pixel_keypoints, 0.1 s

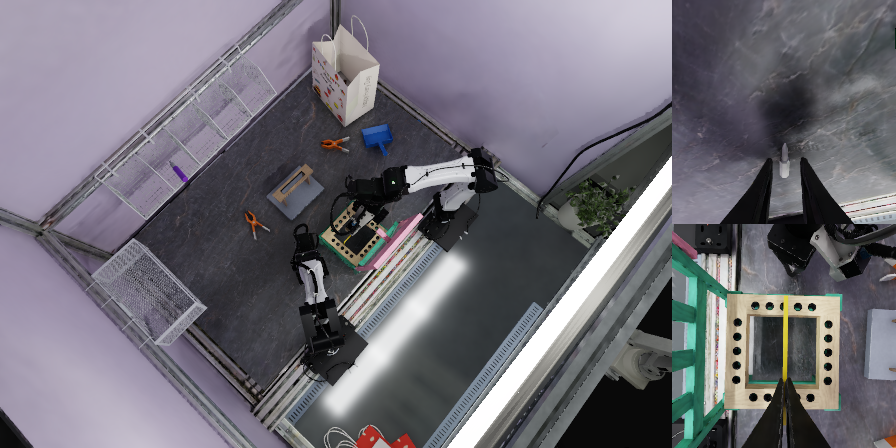R 82 -1 1396, -31 55 77, -75 -64 16, 3. L -80 176 1484, -1 28 96, 94 -33 10, 27. Camera 1498, 0 -27 -96

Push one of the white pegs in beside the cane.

R539468506527503506524499505 L475569506482576506473581506
